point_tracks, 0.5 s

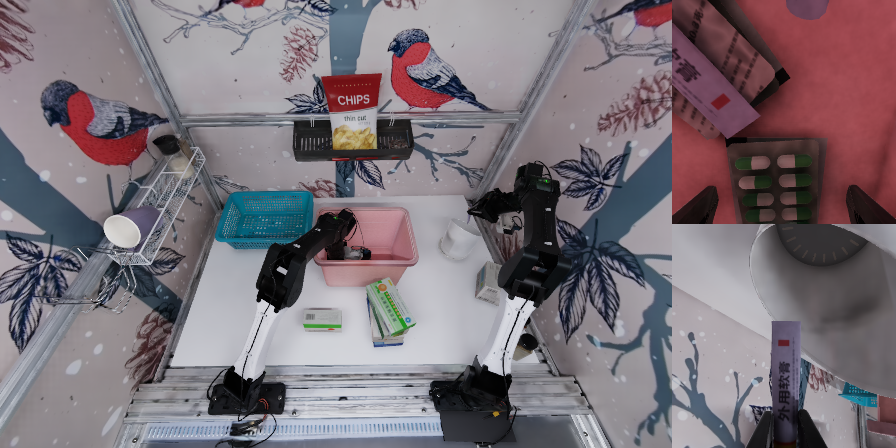R 465 -48 925, -40 12 91, -64 67 -37, 14. L 11 159 995, 10 65 76, -2 76 -65, 80. Camera 886, 0 -65 -76
0: (506.9, 203.2, 0.816)
1: (474.9, 206.7, 0.931)
2: (470.4, 213.2, 0.919)
10: (335.7, 248.5, 0.904)
11: (338.9, 279.7, 0.962)
12: (339.1, 256.2, 1.027)

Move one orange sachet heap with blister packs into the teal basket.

0: (506.9, 203.2, 0.816)
1: (474.6, 207.0, 0.931)
2: (470.5, 212.9, 0.919)
10: (335.2, 249.9, 0.912)
11: (338.4, 280.8, 0.969)
12: (338.9, 257.3, 1.034)
